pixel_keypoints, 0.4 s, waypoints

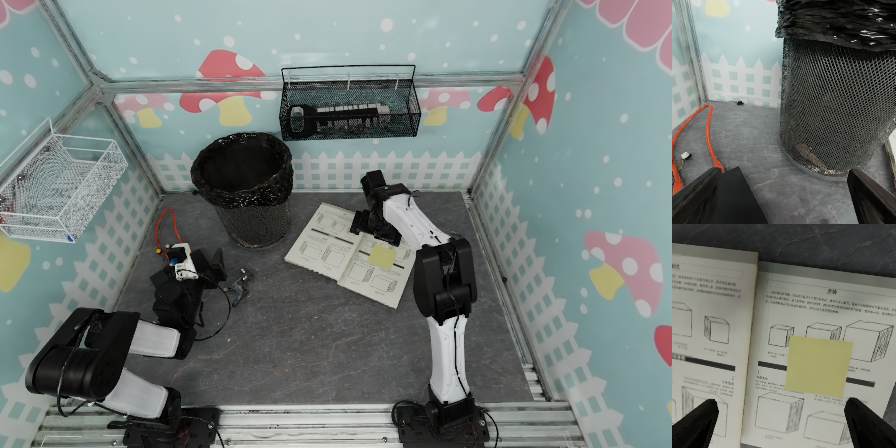R 113 35 972, -1 39 92, 95 29 -11, 89. L -358 83 880, -3 -74 68, 99 -9 -5, 94. Camera 882, 0 -63 -78

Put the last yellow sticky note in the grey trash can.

R552505535529528527566547512 L355605500388544500346549500
